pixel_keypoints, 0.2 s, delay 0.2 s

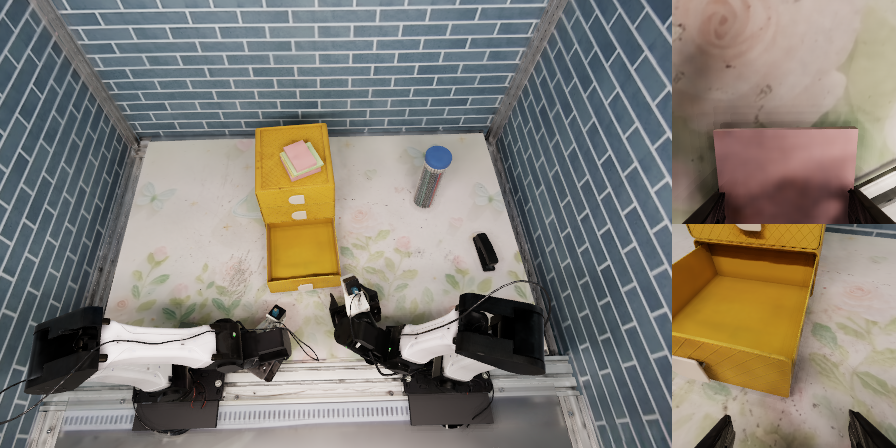R 26 170 965, -31 -53 79, 94 -31 17, 69. L -174 310 940, 9 32 94, 86 45 -24, 74. Camera 986, 0 -50 -87

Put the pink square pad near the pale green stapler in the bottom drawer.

R529658500493614499528593501 L413655439437674449422648444
